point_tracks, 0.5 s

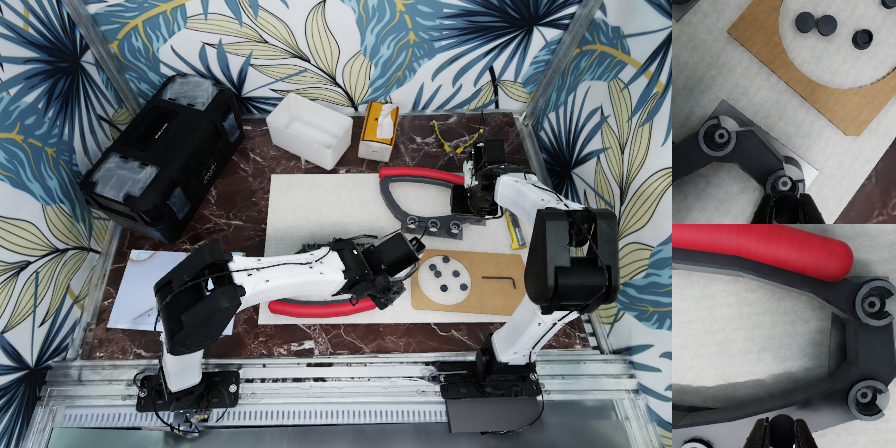R 307 -39 966, -2 16 99, 100 7 1, 17. L 111 130 857, 36 22 91, 59 69 -41, 17. Camera 887, -1 -49 -87
0: (480.7, 196.9, 0.847)
1: (454.6, 207.4, 0.965)
2: (469.6, 208.4, 0.966)
10: (371.9, 278.8, 0.749)
11: (392.8, 290.7, 0.850)
12: (381.9, 277.8, 0.865)

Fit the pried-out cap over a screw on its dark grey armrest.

0: (503.7, 199.6, 0.881)
1: (474.4, 185.2, 0.991)
2: (486.8, 184.0, 0.993)
10: (372.6, 282.8, 0.768)
11: (390.3, 293.5, 0.871)
12: (381.7, 283.3, 0.883)
